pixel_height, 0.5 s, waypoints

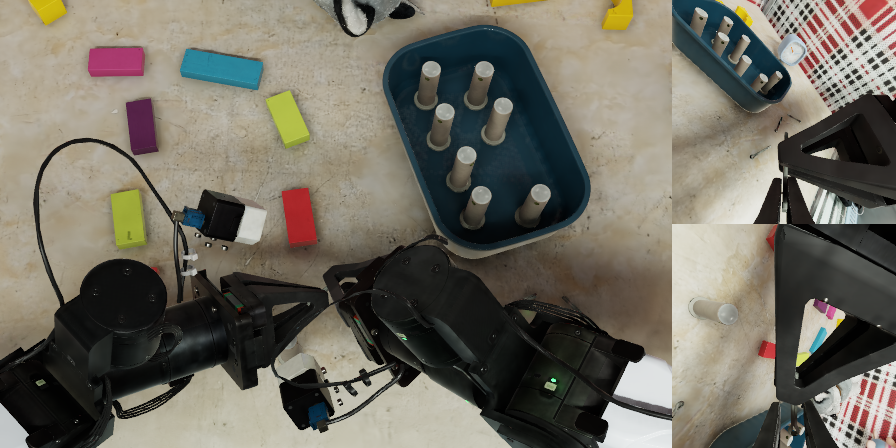R 4 707 216, -56 64 53, -41 -77 50, 15. L -24 711 203, 87 32 37, 49 -65 -59, 3. Camera 853, 0 93 36, 100 0 0

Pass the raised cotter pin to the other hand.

R360297153489495507501 L310302140500500501497
